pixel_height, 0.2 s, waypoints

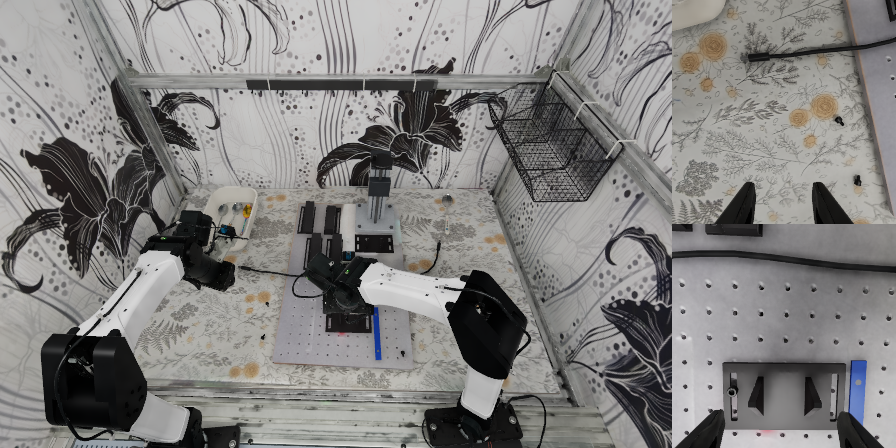R 18 782 403, 1 93 35, 100 0 -4, 69. L -292 723 442, 10 94 33, 95 1 -31, 38. Camera 869, -1 76 65, 100 2 0

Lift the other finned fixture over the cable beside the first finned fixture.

R349307085498499500501 L224279146500500500501
